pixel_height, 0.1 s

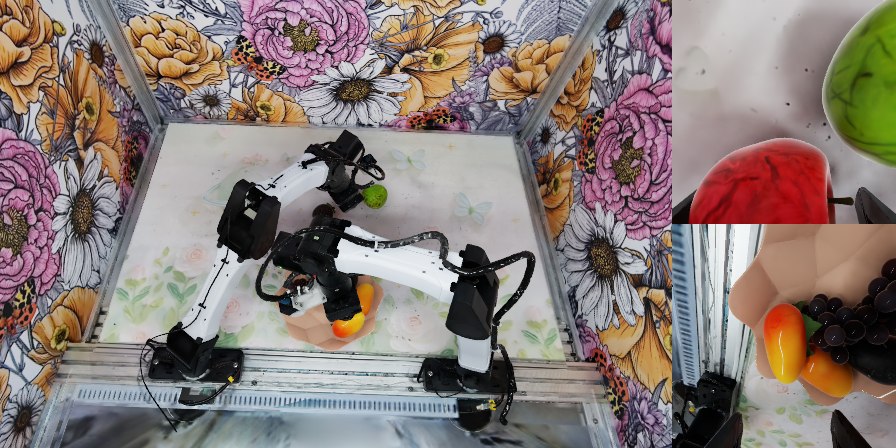R 34 816 292, 18 98 -8, -24 12 96, 54. L 43 947 664, 21 93 29, 58 12 -81, 92. Camera 982, 2 86 51, 100 -2 0

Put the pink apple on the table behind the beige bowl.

R343305165500500500499 L336186108501493492499
